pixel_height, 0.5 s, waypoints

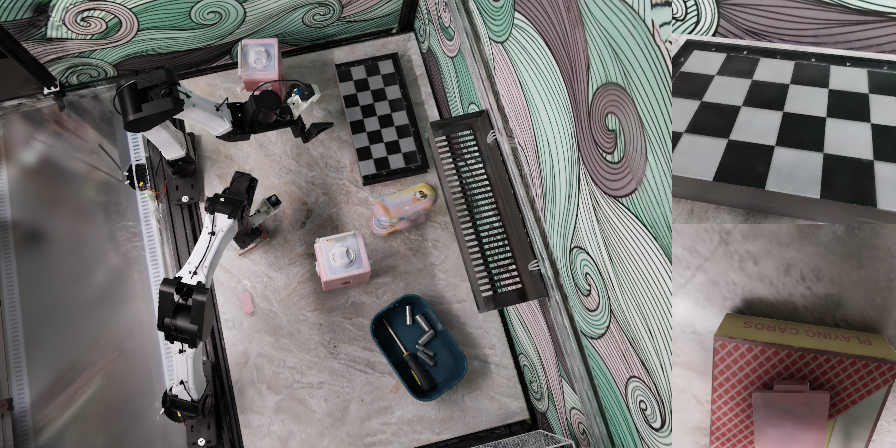R -232 1371 308, -1 100 1, 63 1 -78, 45. L -37 1295 618, 87 34 35, 38 -2 -92, 93. Camera 1417, 0 97 24, 100 0 0

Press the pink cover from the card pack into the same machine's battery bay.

R246235034498501500501 L321109122500500500500
